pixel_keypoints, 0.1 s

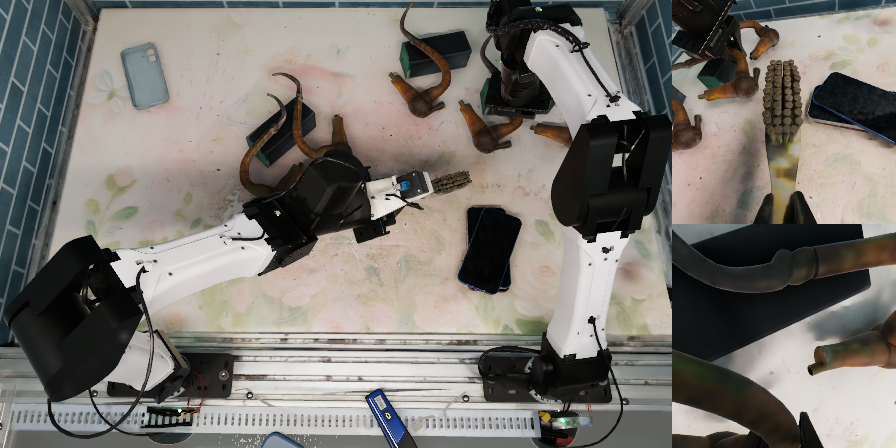R 331 -196 883, 32 27 91, 90 20 -38, 20. L 104 -42 754, 78 -18 59, 28 96 -8, 14. Camera 843, -1 -34 -94

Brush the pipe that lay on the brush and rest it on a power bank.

R680301520677355510689356518 L511481491573472492570453489
